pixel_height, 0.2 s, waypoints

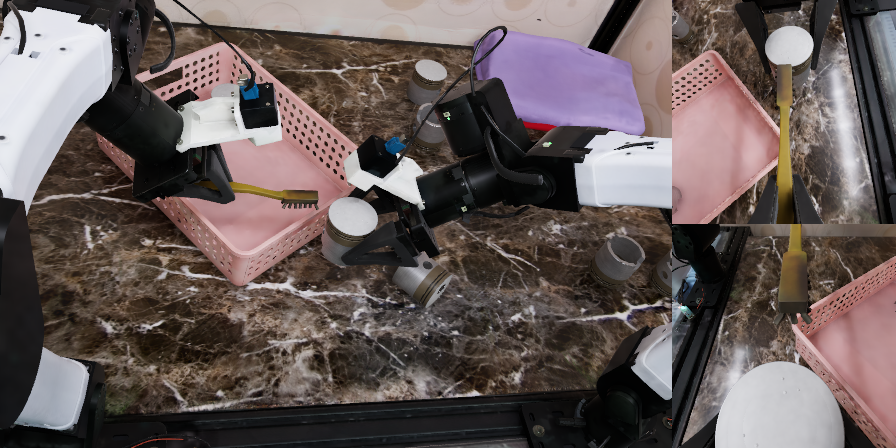R 126 568 467, -80 59 -13, -15 1 99, 55. L -20 503 453, 65 75 13, 11 8 -99, 10. Camera 703, 15 76 64, 98 -19 0

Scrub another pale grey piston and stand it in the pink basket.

R349234136500500500459 L210197193491496491490
